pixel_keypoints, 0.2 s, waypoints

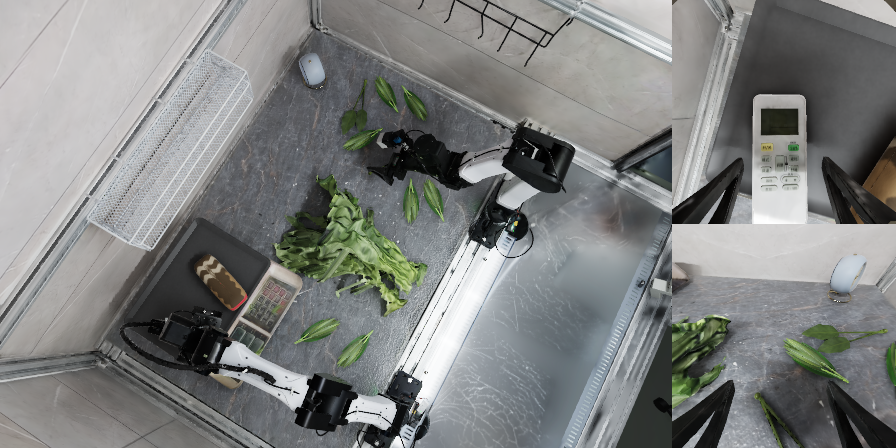R 119 -195 1309, -82 -24 52, 40 -89 21, 96. L -340 268 1145, -39 11 91, 24 -95 21, 83. Camera 1312, 0 -22 -98

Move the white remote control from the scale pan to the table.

R581407500 L369673505369636504357693506
